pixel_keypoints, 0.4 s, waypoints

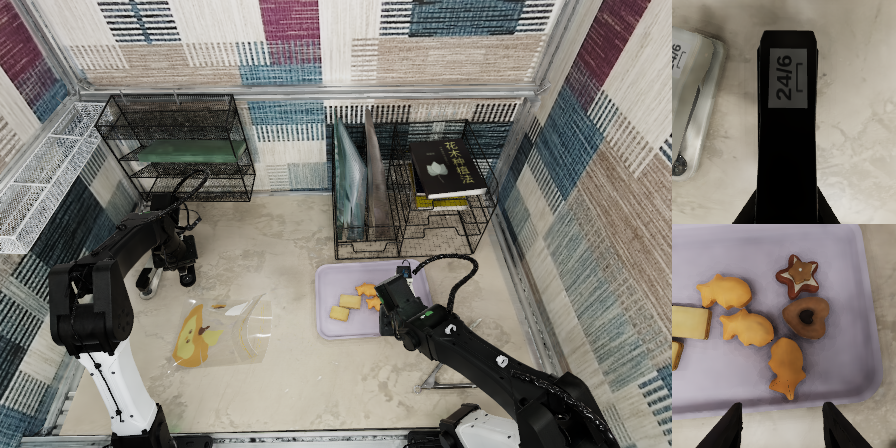R 148 216 877, 3 12 99, 100 2 -3, 52. L -408 103 1000, -9 42 90, 94 -25 21, 28. Camera 909, -2 -63 -77

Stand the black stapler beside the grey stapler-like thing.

R569651529546638527580640523 L327536495349555495342556504
